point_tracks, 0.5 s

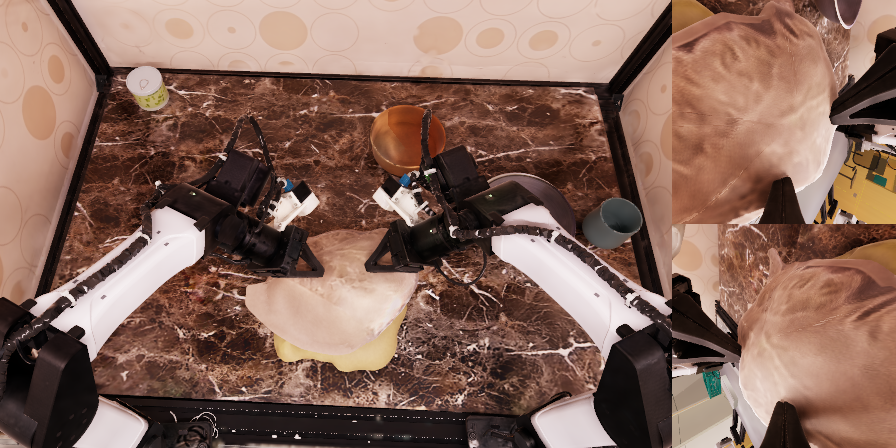R 59 62 750, -74 39 55, 63 12 77, 2. L -32 71 749, 74 42 53, 62 -10 -78, 1. Camera 866, 0 -42 -91
0: (440.2, 235.1, 0.684)
1: (369.7, 263.6, 0.741)
2: (377.8, 264.4, 0.758)
10: (250.9, 239.0, 0.685)
11: (319.3, 269.8, 0.741)
12: (311.3, 270.1, 0.757)

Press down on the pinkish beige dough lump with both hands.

0: (467.4, 221.8, 0.655)
1: (391.5, 249.2, 0.716)
2: (399.7, 251.0, 0.732)
10: (225.7, 224.6, 0.658)
11: (301.7, 254.5, 0.711)
12: (287.8, 256.6, 0.739)
